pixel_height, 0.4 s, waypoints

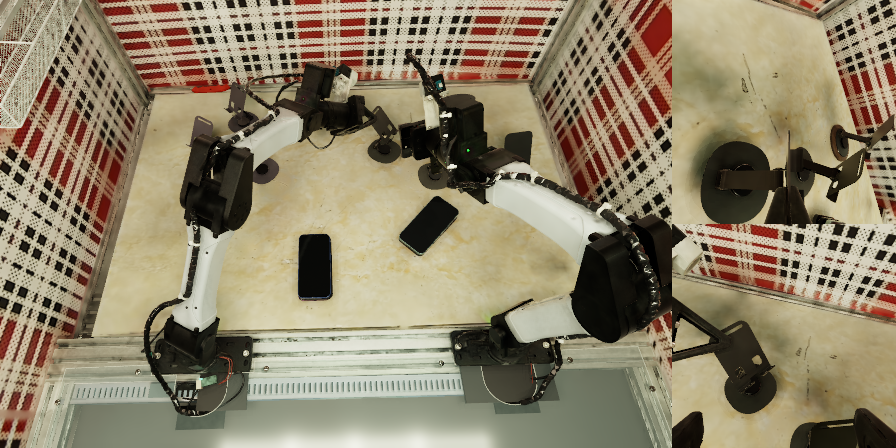R 172 616 564, -18 46 87, 96 -9 25, 90. L 73 698 655, 79 50 36, 60 -73 -32, 2. Camera 829, -1 88 47, 100 2 0

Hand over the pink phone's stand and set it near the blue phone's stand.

R423120224501499501501 L370116129505494502498
